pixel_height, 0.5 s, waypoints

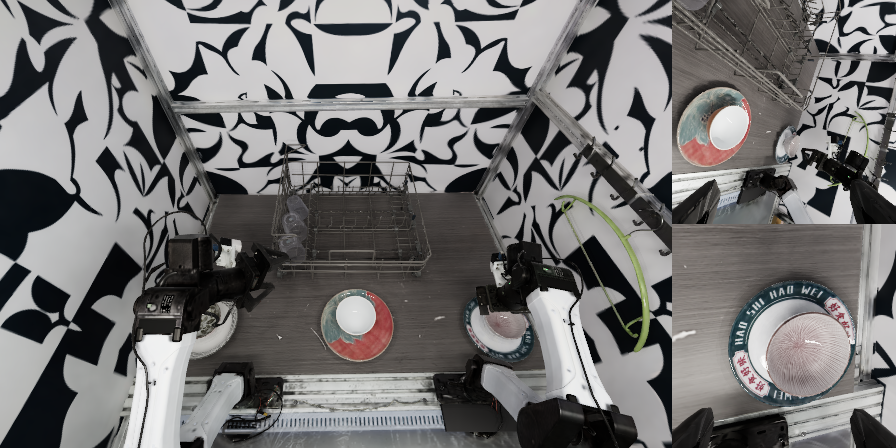R 435 720 304, 22 96 18, 98 -21 -5, 86. L -135 553 308, 66 55 52, 44 -83 33, 86. Camera 888, 0 78 63, 100 0 0

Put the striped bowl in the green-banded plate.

R502307173496501501501 L275273335500500500501
